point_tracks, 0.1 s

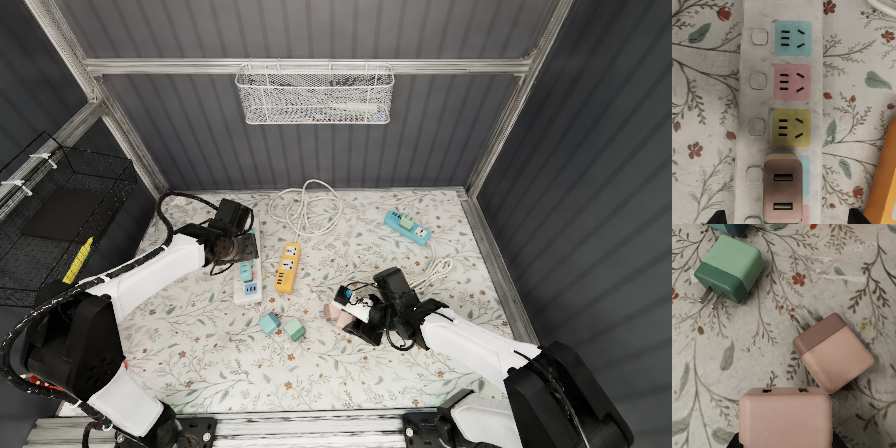R 36 247 737, -64 32 70, 34 -69 64, 39. L -261 74 813, -8 14 99, 98 -18 11, 61. Camera 793, 0 -63 -77
0: (386.8, 317.6, 0.654)
1: (346.6, 333.5, 0.719)
2: (354.0, 312.1, 0.756)
10: (229.4, 248.1, 0.694)
11: (256.1, 248.1, 0.817)
12: (226.4, 253.7, 0.808)

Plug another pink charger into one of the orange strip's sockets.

0: (374.4, 296.7, 0.670)
1: (327.6, 305.7, 0.717)
2: (333.1, 289.7, 0.747)
10: (227.8, 249.0, 0.646)
11: (265.4, 250.6, 0.759)
12: (235.3, 256.9, 0.766)
